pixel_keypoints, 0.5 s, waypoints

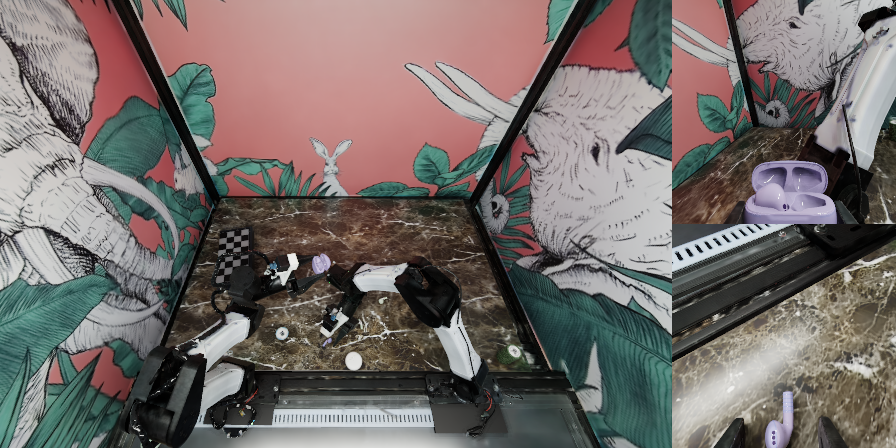R -18 353 840, -47 88 3, -81 -45 37, 41. L -54 115 731, 93 -33 15, 36 81 -46, 49. Camera 887, 0 -63 -77

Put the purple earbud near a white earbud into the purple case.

R512620500500677503488663497 L437588500483578503477550497
